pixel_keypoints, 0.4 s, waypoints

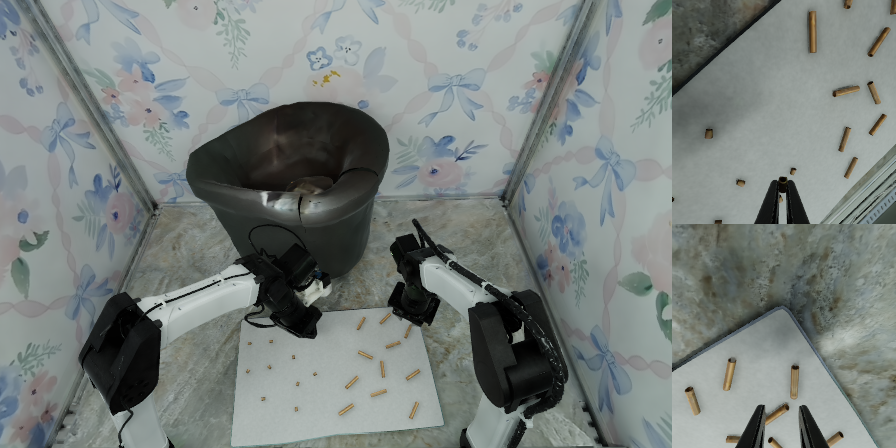R 170 224 887, -1 63 78, 88 37 -29, 24. L -56 245 842, 39 66 65, 75 18 -63, 5. Camera 876, -4 -66 -75

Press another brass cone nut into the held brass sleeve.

R578615516563646513583659508 L450621501479664503473660498
